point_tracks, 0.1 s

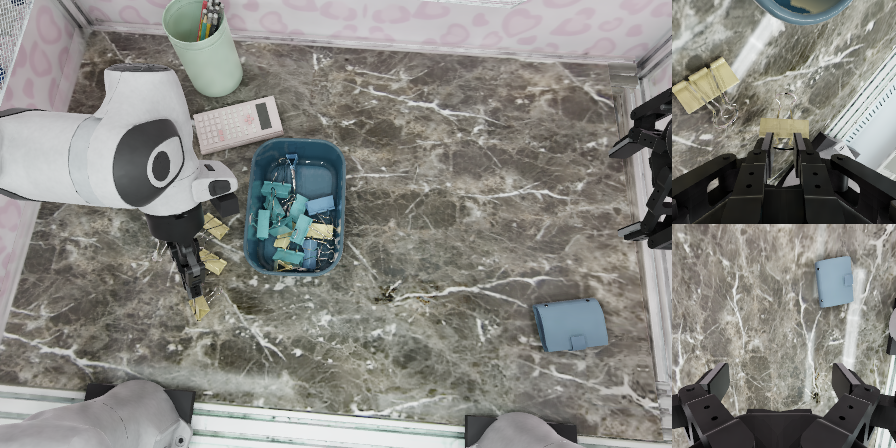R 316 -35 470, -1 27 96, -6 96 -27, 85. L -226 93 674, -1 82 57, 54 49 -68, 17. Camera 754, 0 -28 -96
0: (720.7, 142.6, 0.354)
1: (619.4, 148.1, 0.484)
2: (630.7, 238.6, 0.456)
10: (176.4, 220.0, 0.605)
11: (195.3, 290.0, 0.662)
12: (188.0, 276.5, 0.687)

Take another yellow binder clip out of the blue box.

10: (177.4, 224.5, 0.619)
11: (191.8, 289.1, 0.682)
12: (187.4, 281.6, 0.695)
